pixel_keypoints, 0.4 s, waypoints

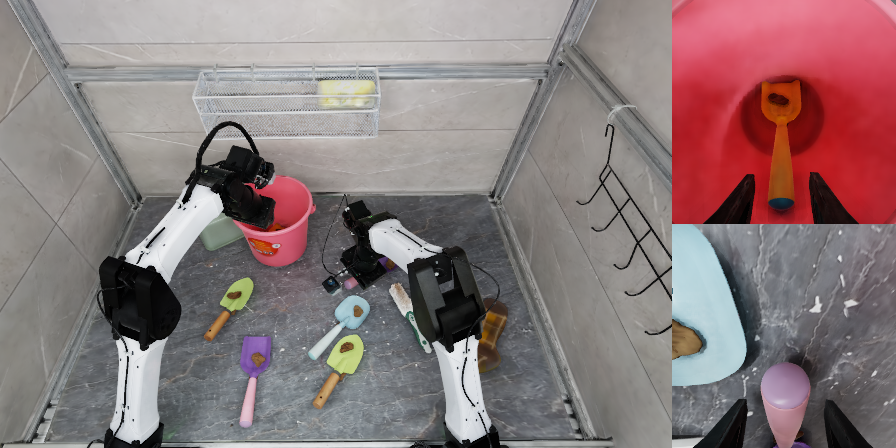R 58 141 1002, -12 55 82, -59 -71 39, 50. L -181 -16 948, 17 25 95, 94 26 -23, 38. Camera 888, -1 -65 -76

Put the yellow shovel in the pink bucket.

R530552509528598509515575504 L403480449434501461408492456
